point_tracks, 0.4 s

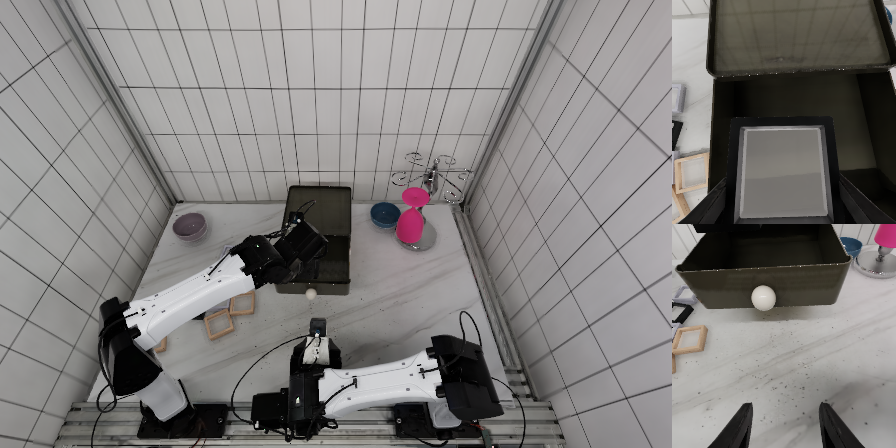R -41 272 712, 0 -30 95, 100 6 2, 50. L -92 90 788, 6 2 100, 100 6 -7, 69. Camera 902, 0 -65 -76
0: (314.4, 385.6, 0.597)
1: (302.4, 342.9, 0.711)
2: (333.3, 344.6, 0.712)
10: (289.2, 264.8, 0.668)
11: (316.9, 261.1, 0.785)
12: (282.0, 258.6, 0.791)

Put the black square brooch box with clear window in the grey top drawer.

0: (314.5, 387.0, 0.604)
1: (304.1, 344.4, 0.719)
2: (334.8, 345.5, 0.717)
10: (299.1, 263.6, 0.669)
11: (321.6, 258.3, 0.788)
12: (290.5, 257.9, 0.790)
